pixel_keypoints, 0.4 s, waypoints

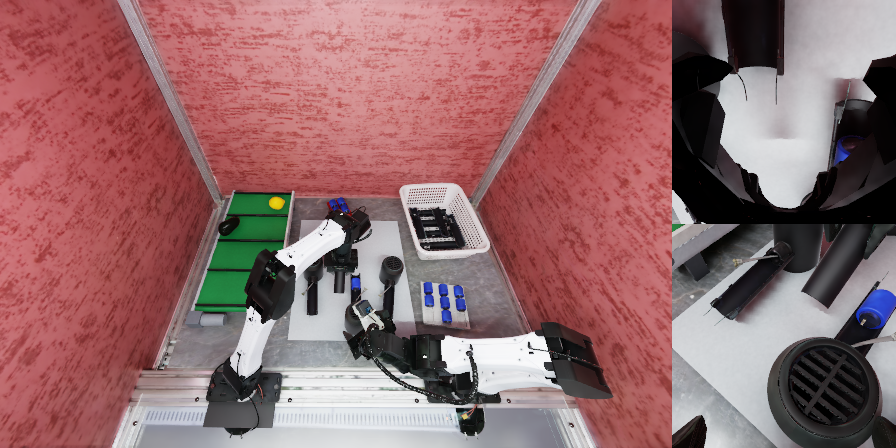R 67 291 777, -49 -11 86, 80 -46 40, 89. L 14 157 888, -2 64 77, 100 3 0, 34. Camera 893, 1 -63 -78

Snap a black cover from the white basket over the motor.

R548674508507650512541620503 L505541500507571499501571499
